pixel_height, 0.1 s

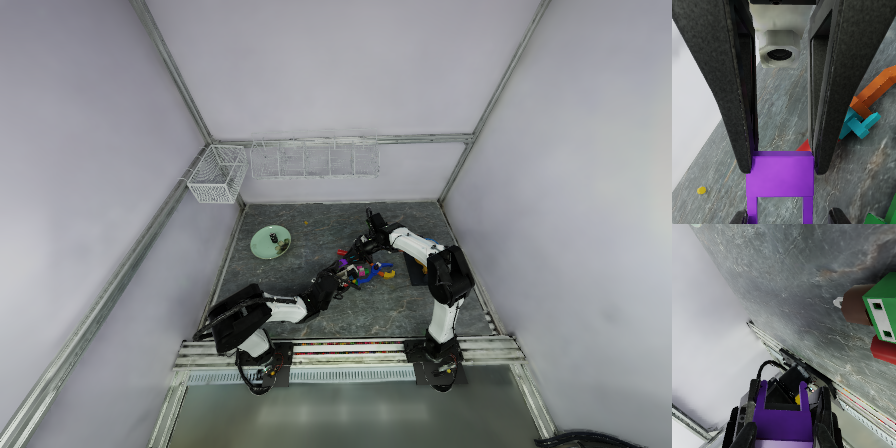R 37 755 416, -82 53 -21, 56 71 -42, 27. L 2 774 395, 34 29 89, 56 70 -44, 35. Camera 889, -1 78 62, 100 1 0

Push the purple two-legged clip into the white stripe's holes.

R347259134500500500473 L337269114499499501499
